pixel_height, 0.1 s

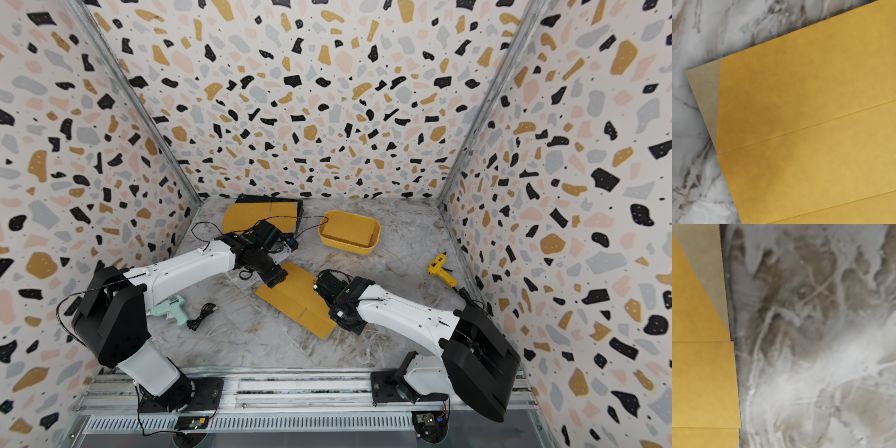R 49 727 229, 1 99 12, 84 6 -54, 0. L -188 702 379, 16 95 27, 64 11 -76, 74. Camera 791, 1 77 64, 100 -2 0

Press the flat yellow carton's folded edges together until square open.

R345317067502500503500 L275272073466474494507
